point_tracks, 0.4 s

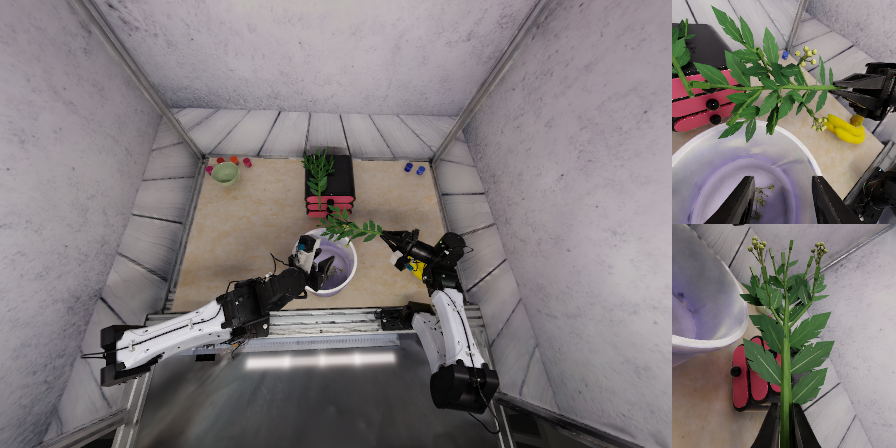R 155 35 705, -89 -41 21, 25 -81 -54, 7. L -34 92 633, 59 -43 68, 80 41 -44, 40. Camera 900, 6 -40 -91
0: (421.8, 251.7, 0.680)
1: (383.5, 238.5, 0.712)
2: (386.7, 231.7, 0.697)
10: (293.7, 281.9, 0.552)
11: (332.5, 261.2, 0.620)
12: (316.2, 251.4, 0.647)

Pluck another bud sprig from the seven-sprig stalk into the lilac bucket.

0: (421.8, 251.7, 0.680)
1: (384.0, 237.6, 0.710)
2: (386.3, 232.6, 0.699)
10: (316.8, 281.6, 0.534)
11: (350.1, 256.9, 0.610)
12: (331.0, 250.5, 0.636)
